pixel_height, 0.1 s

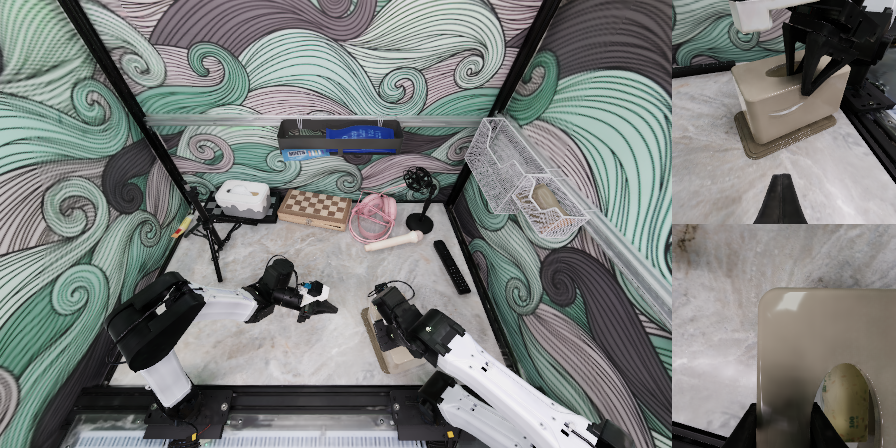R 136 696 223, -11 93 35, 95 0 31, 34. L -8 694 274, 95 28 -16, -17 0 -99, 0. Camera 799, 0 76 65, 100 0 0

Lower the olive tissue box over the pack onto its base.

R384326108504500504466 L333310105500500500500
